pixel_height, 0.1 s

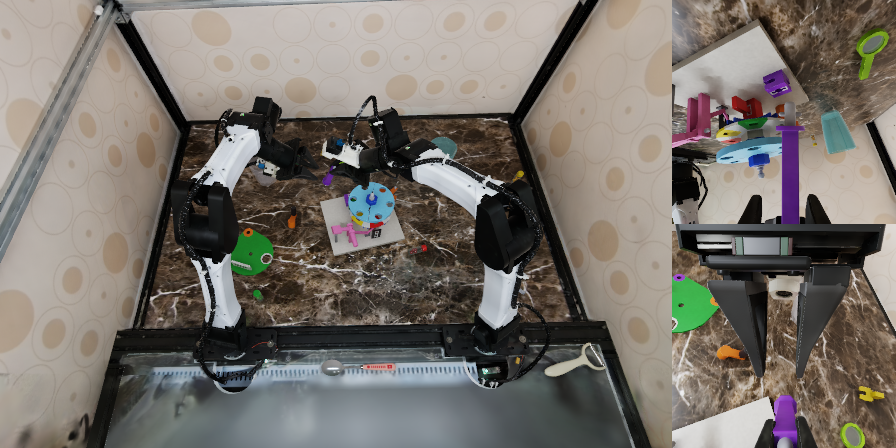R -18 730 548, -80 56 21, 11 -21 97, 14. L -75 751 555, 68 73 5, 15 -21 97, 27. Camera 923, -2 88 47, 100 2 0

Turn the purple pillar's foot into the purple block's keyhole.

R342173173490485486486 L313172169500500500499
